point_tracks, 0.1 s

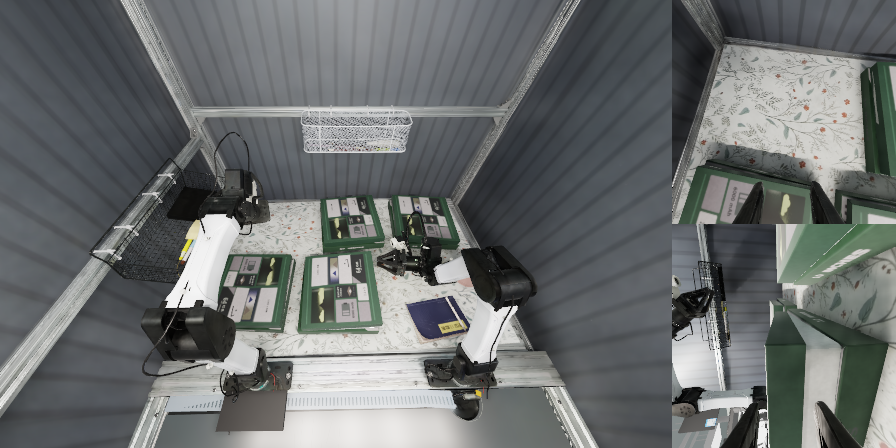R 170 145 798, -98 -1 19, 14 62 77, 37. L -262 -34 704, -11 0 99, 98 -14 11, 29. Camera 798, -1 -63 -78
0: (413.7, 263.4, 0.776)
1: (380.8, 258.2, 0.776)
2: (380.4, 265.4, 0.820)
10: (247.1, 211.9, 0.585)
11: (265.7, 212.9, 0.707)
12: (250.7, 214.8, 0.701)

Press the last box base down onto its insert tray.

0: (416.5, 254.9, 0.733)
1: (381.7, 250.9, 0.730)
2: (381.3, 258.5, 0.775)
10: (247.1, 211.9, 0.585)
11: (265.8, 212.8, 0.706)
12: (250.6, 214.7, 0.701)
